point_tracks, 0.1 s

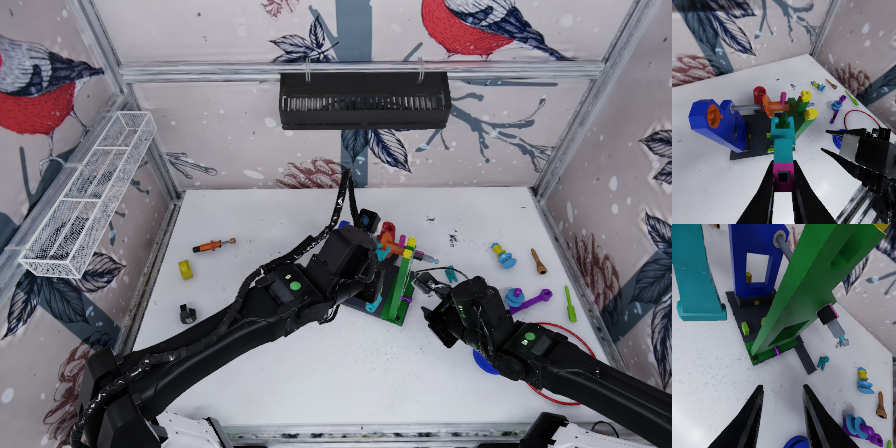R 202 167 805, -30 -14 94, 72 -68 13, 40. L 66 79 731, 46 -11 88, 86 31 -41, 16. Camera 876, 0 -65 -76
0: (469.2, 326.4, 0.692)
1: (423.1, 314.3, 0.801)
2: (442.9, 293.8, 0.809)
10: (342.6, 280.7, 0.626)
11: (379.6, 269.0, 0.724)
12: (362.6, 262.4, 0.739)

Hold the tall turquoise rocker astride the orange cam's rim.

0: (467.0, 324.3, 0.696)
1: (422.3, 311.7, 0.806)
2: (442.7, 291.5, 0.813)
10: (354.0, 280.8, 0.689)
11: (377.8, 259.2, 0.793)
12: (363.8, 254.5, 0.801)
